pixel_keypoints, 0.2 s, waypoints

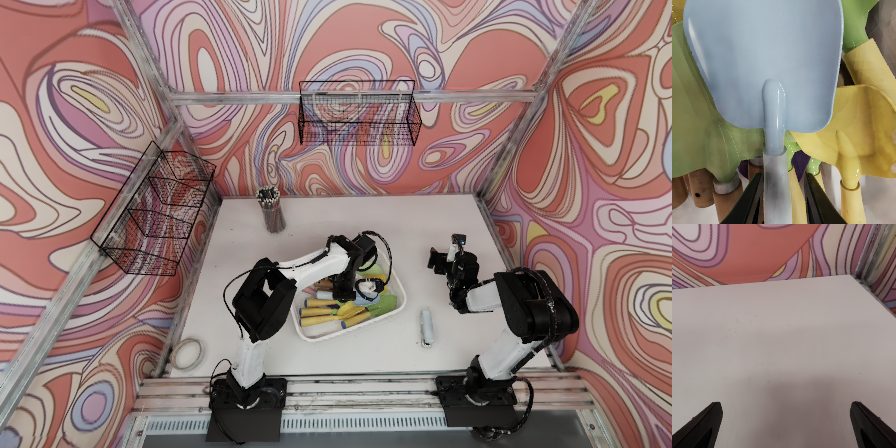R 380 96 970, 10 -47 88, 99 9 -7, 93. L 23 223 879, -2 64 77, -3 77 -64, 32. Camera 892, -1 -63 -78

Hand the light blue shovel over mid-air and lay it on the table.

L508582521507620521507597519
